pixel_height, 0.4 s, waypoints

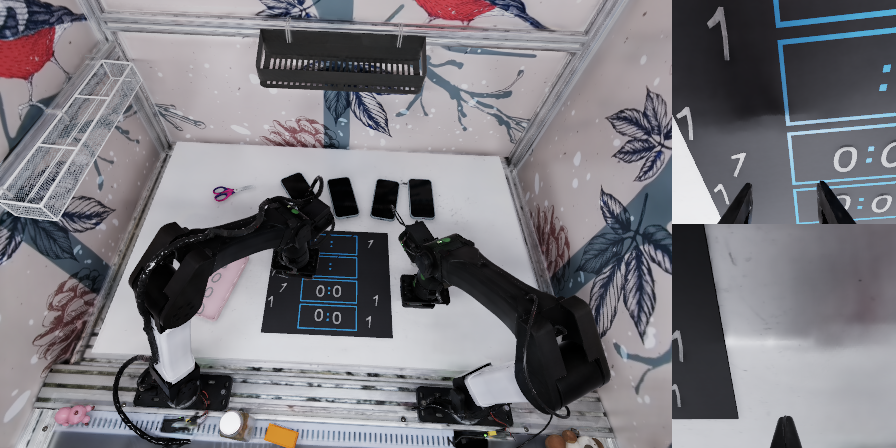R 209 806 310, 0 100 -1, 100 0 -3, 0. L -75 816 387, 1 100 1, 99 0 -12, 40. Camera 872, 2 83 55, 100 -2 0

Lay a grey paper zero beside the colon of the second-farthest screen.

R417304066500500500500 L234259056499521501501
